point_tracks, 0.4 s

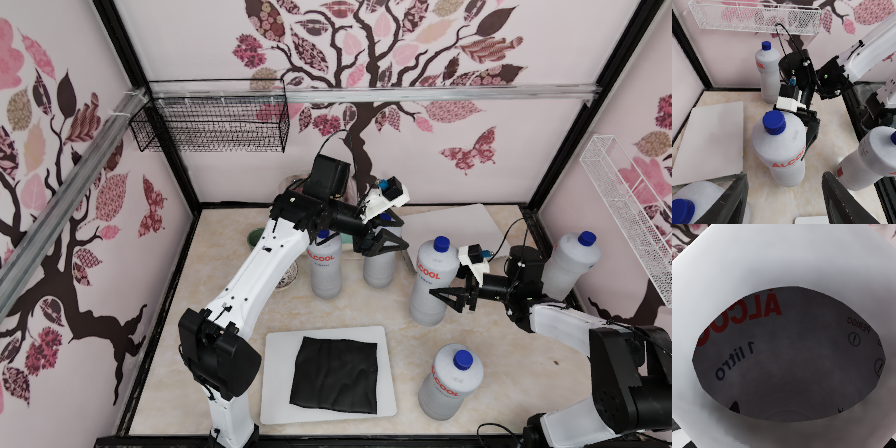R 234 127 842, -94 -11 32, 31 -64 70, 77. L 125 19 715, 92 25 32, 4 74 -67, 54. Camera 918, -2 -66 -75
0: (493.1, 287.5, 0.804)
1: (434.6, 295.2, 0.808)
2: (439.5, 264.0, 0.876)
10: (344.0, 218.3, 0.677)
11: (402.4, 248.4, 0.691)
12: (396.6, 219.8, 0.740)

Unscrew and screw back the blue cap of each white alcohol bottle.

0: (481.6, 276.9, 0.804)
1: (426.0, 284.2, 0.807)
2: (425.6, 263.8, 0.845)
10: (343.9, 218.3, 0.677)
11: (402.3, 248.5, 0.691)
12: (396.6, 219.8, 0.741)
